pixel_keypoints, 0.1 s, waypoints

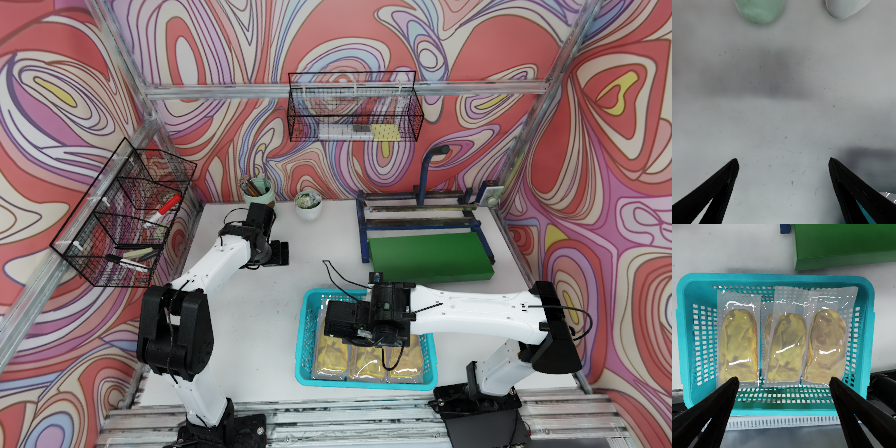R 85 238 717, 3 32 95, 100 2 -4, 92. L -199 101 914, -2 28 96, 100 -6 4, 92. Camera 880, -1 -66 -75

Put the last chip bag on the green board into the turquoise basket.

R543655498512654498564659498 L423539500453550501411554499
